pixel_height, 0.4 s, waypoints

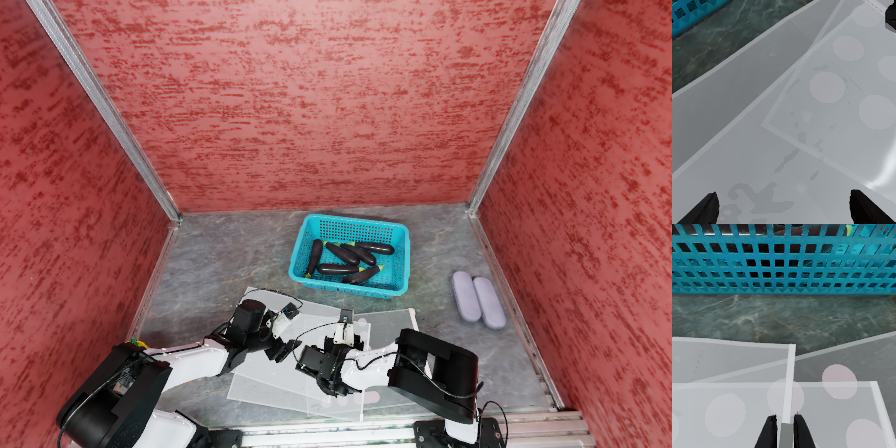R 19 856 322, 15 55 82, 99 -4 -16, 8. L -143 862 318, 56 72 41, 59 -1 -81, 73. Camera 881, -1 77 64, 100 1 0

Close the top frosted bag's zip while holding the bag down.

R340364026472499508496 L289335009497499504499
